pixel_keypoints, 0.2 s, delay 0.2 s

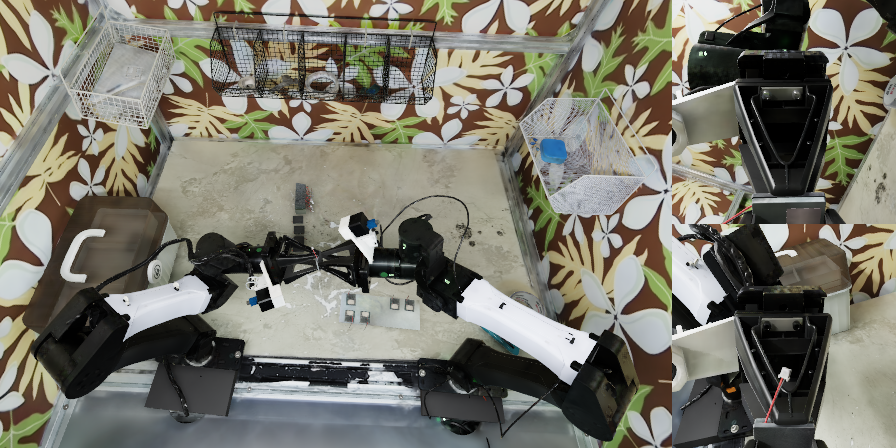R -19 72 713, -98 -2 21, 17 -68 71, 22. L -43 69 721, 99 -2 -17, 13 73 67, 28. Camera 926, 2 -52 -85

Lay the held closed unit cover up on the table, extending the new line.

R550561506487568509490551497 L422556499482574507476539488
